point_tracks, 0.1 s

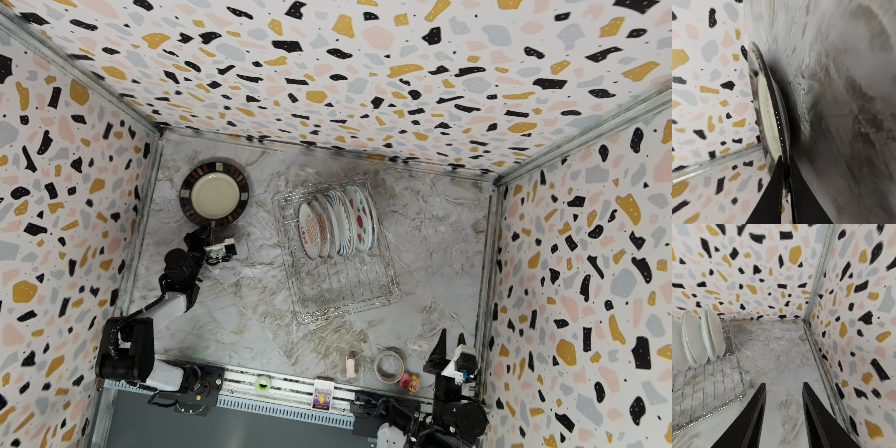R 271 262 796, 25 -84 48, 97 24 -7, 36. L -409 6 1094, 14 -82 55, -5 55 83, 6. Camera 1119, 0 -12 -99
0: (447.7, 392.2, 0.737)
1: (440.5, 333.4, 0.798)
2: (464.2, 339.9, 0.794)
10: (194.3, 258.7, 1.028)
11: (209.2, 227.9, 1.105)
12: (207.1, 223.5, 1.083)

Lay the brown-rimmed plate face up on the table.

0: (447.7, 392.2, 0.737)
1: (440.4, 333.5, 0.798)
2: (464.3, 339.9, 0.794)
10: (196.3, 258.1, 1.043)
11: (210.3, 226.2, 1.112)
12: (208.7, 223.1, 1.095)
